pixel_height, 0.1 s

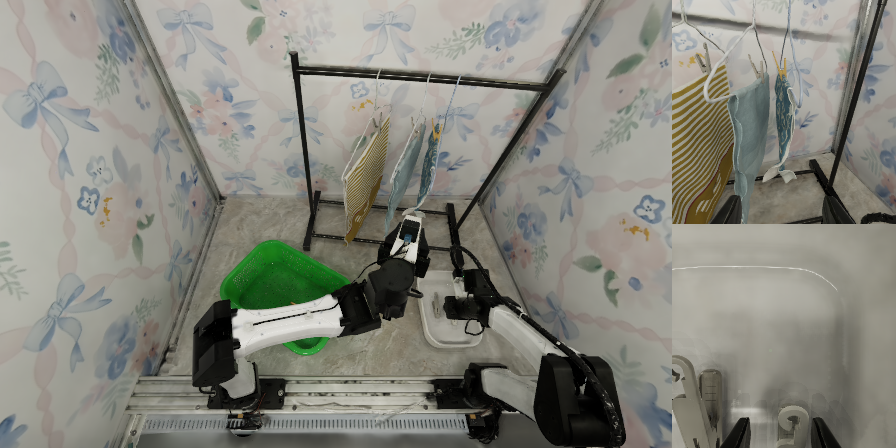R 384 862 354, 0 93 38, 100 0 0, 34. L 172 491 378, 37 -4 93, 93 -6 -37, 43. Camera 893, 1 78 63, 100 -1 0

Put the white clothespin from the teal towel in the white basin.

R452307033500500500501 L411232402500500500501
